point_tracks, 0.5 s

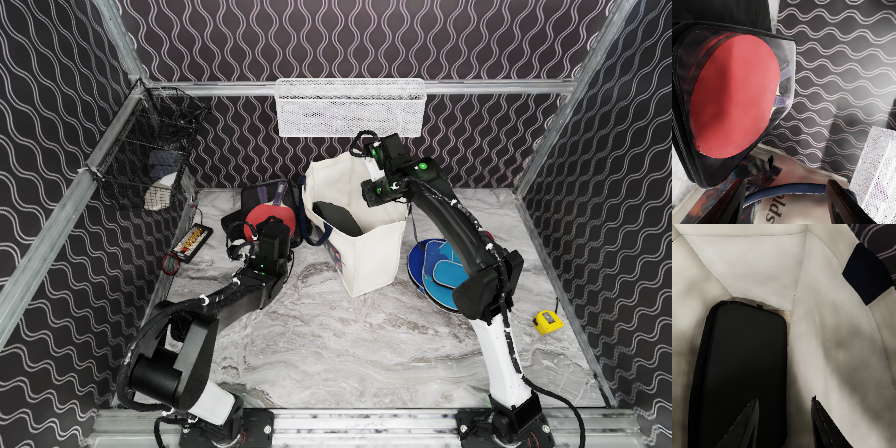R 96 -79 914, -24 6 97, 92 -31 25, 38. L -162 13 917, -15 -49 86, -16 -85 -51, 60. Camera 892, 0 -63 -77
0: (390.3, 186.5, 0.798)
1: (362.4, 197.1, 0.907)
2: (382.2, 190.8, 0.921)
10: (274.6, 254.5, 0.814)
11: (270.7, 215.9, 0.896)
12: (278.3, 241.3, 0.937)

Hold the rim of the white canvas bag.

0: (390.3, 186.4, 0.798)
1: (362.5, 197.1, 0.907)
2: (382.1, 190.8, 0.921)
10: (271.1, 246.6, 0.753)
11: (280.5, 216.9, 0.857)
12: (274.7, 237.0, 0.875)
